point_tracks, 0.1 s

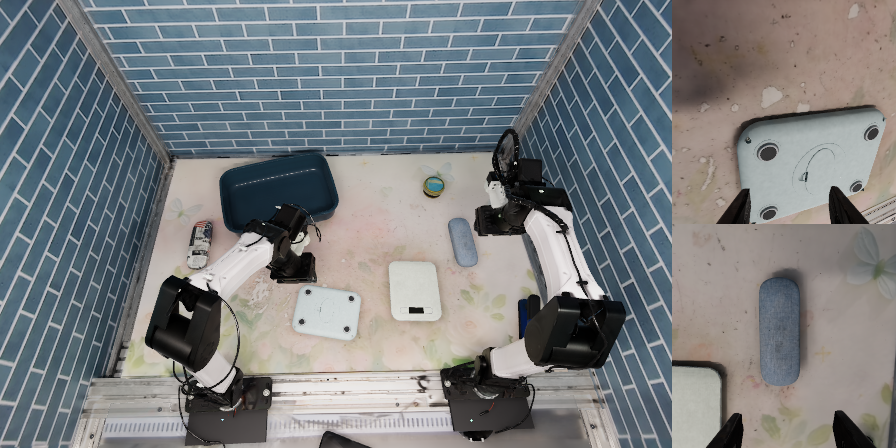R 382 5 919, 0 19 98, 100 -4 1, 51. L -80 144 959, 34 50 80, 94 -7 -35, 44. Camera 980, -1 -51 -86
0: (511.0, 215.8, 0.802)
1: (474.4, 226.6, 0.919)
2: (502.8, 225.4, 0.920)
10: (284.9, 259.8, 0.863)
11: (316.6, 278.8, 0.948)
12: (294.4, 279.4, 0.970)

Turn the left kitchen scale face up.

0: (511.0, 215.8, 0.802)
1: (474.3, 226.5, 0.919)
2: (502.8, 225.3, 0.920)
10: (279.3, 262.0, 0.865)
11: (309.1, 282.9, 0.951)
12: (287.2, 282.2, 0.971)
